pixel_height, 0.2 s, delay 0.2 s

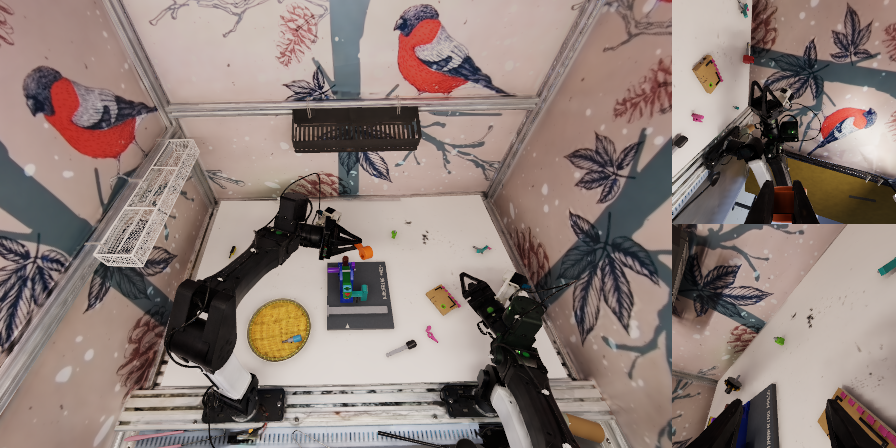R 359 736 394, -21 27 94, 61 79 -9, 55. L 43 608 439, 98 19 -5, 20 -97 17, 14. Camera 883, -1 77 64, 100 1 0

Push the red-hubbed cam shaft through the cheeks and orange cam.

R481288111489509472499 L356243276500500500486
